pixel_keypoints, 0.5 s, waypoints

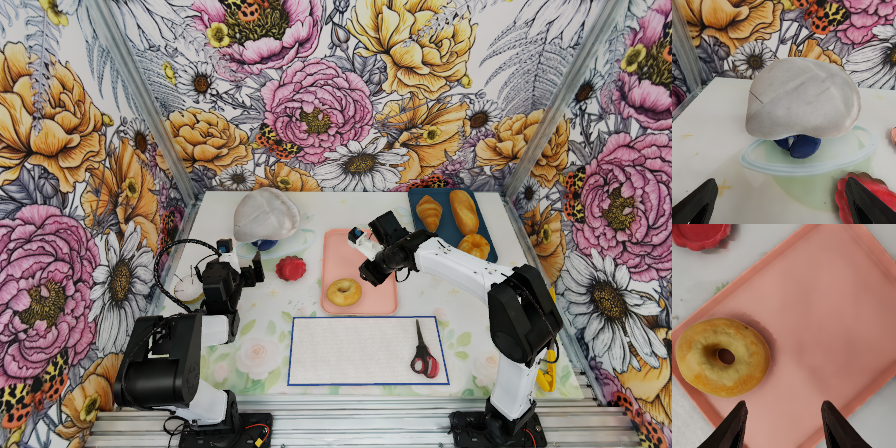R 93 126 926, -33 32 89, 66 -59 46, 54. L -263 91 927, -1 -56 83, 100 -7 -3, 93. Camera 886, -1 -65 -76

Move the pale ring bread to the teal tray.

R537582449512616449525589451 L395596500428547500385551500
